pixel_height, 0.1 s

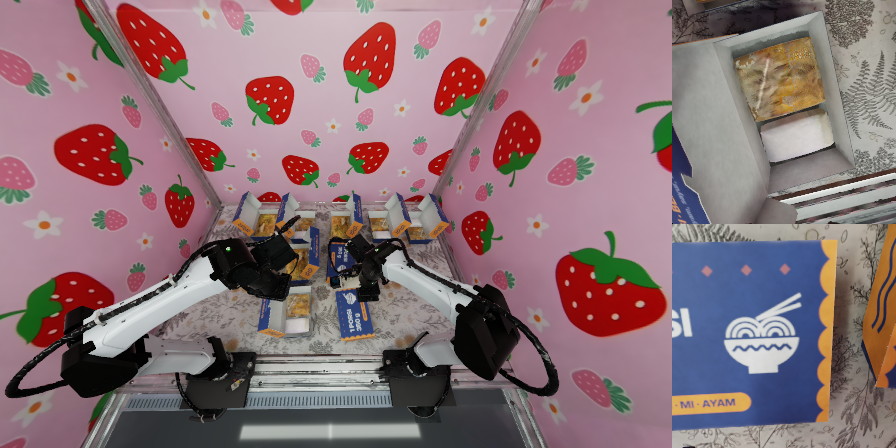R 86 688 280, -12 99 5, -11 -6 99, 74. L -162 586 228, 12 98 14, 98 -10 -19, 31. Camera 800, 0 77 64, 100 0 0

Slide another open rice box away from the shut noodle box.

R363275113506539500499 L298304176496484514499
